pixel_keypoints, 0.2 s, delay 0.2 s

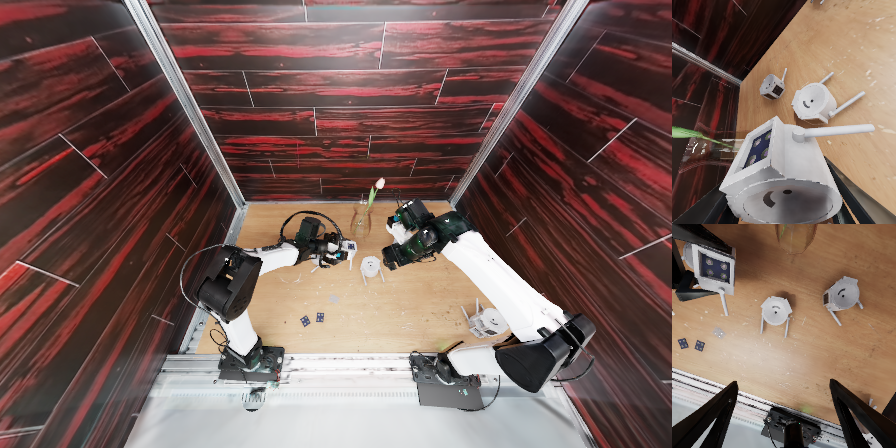R 200 109 642, -12 41 90, 94 -25 24, 93. L 38 98 789, 86 13 50, -18 98 6, 72. Camera 795, -1 -63 -78

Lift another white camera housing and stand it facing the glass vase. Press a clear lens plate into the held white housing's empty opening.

R600547484565580468594556489 L485530477506549497511530508
